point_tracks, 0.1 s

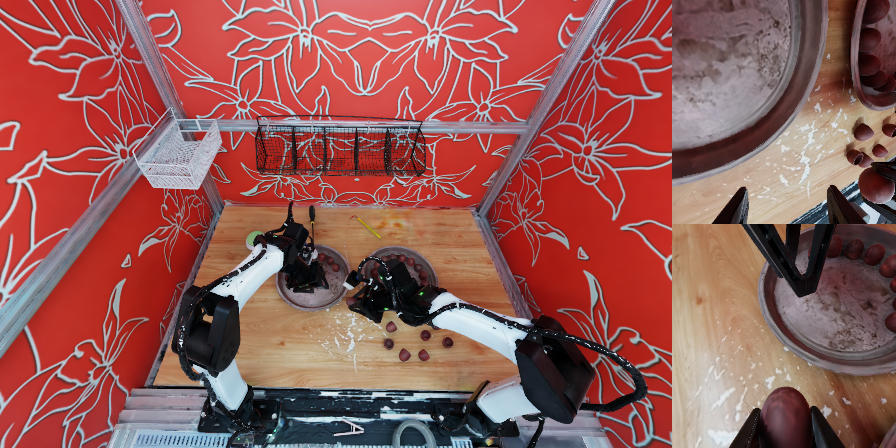R 54 232 796, -71 27 66, 37 -65 66, 28. L -53 193 825, 49 58 65, 87 -30 -39, 51. Camera 861, 1 -66 -75
0: (388.6, 299.7, 0.717)
1: (351.7, 310.4, 0.780)
2: (357.1, 296.4, 0.812)
10: (295.3, 268.9, 0.747)
11: (328.6, 285.2, 0.811)
12: (308.7, 290.1, 0.839)

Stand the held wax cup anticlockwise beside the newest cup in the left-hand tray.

0: (386.4, 295.7, 0.728)
1: (347.7, 305.3, 0.782)
2: (351.3, 292.4, 0.810)
10: (297.5, 272.2, 0.734)
11: (335.4, 286.4, 0.786)
12: (316.7, 292.0, 0.823)
